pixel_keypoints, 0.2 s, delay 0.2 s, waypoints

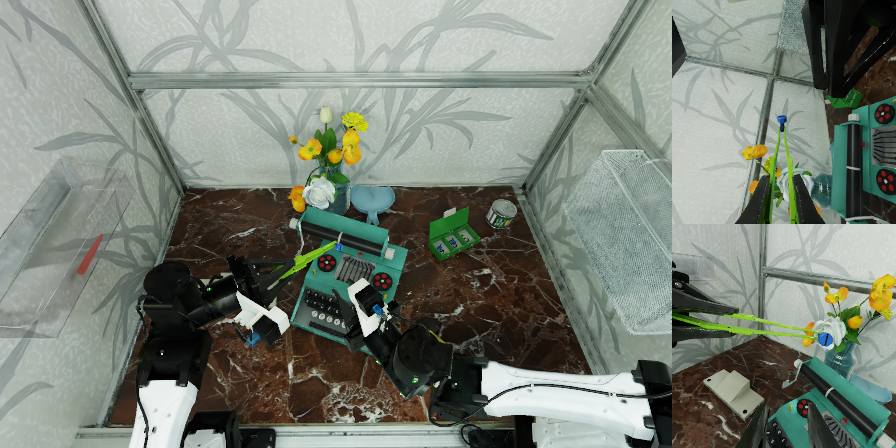R 16 118 624, -57 -64 52, 82 -51 26, 30. L -83 78 610, 88 -36 32, 8 77 64, 17. Camera 873, 0 -61 -79

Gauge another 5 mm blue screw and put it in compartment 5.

R561668449503588432530565441 L378626462451589451449575446
